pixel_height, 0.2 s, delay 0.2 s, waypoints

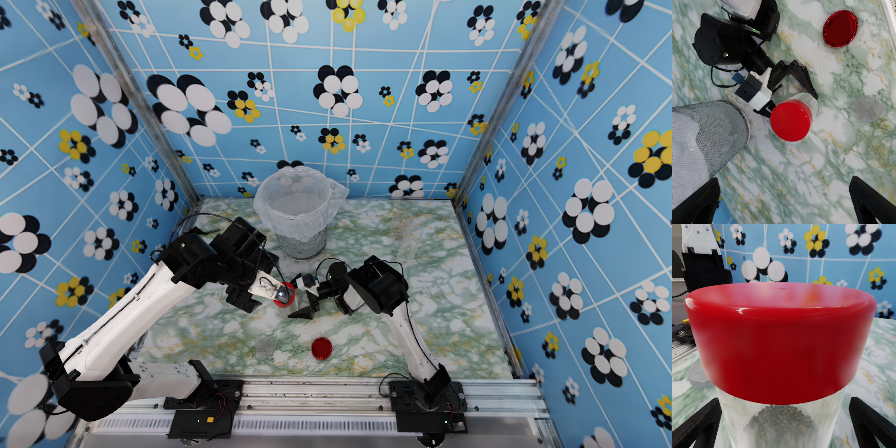R -151 839 365, -95 2 -30, -30 -2 95, 92. L -172 622 315, 28 93 26, -41 36 -84, 92. Camera 887, 0 78 63, 100 0 0

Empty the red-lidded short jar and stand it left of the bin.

R287304038496498497460 L267284265499500501501
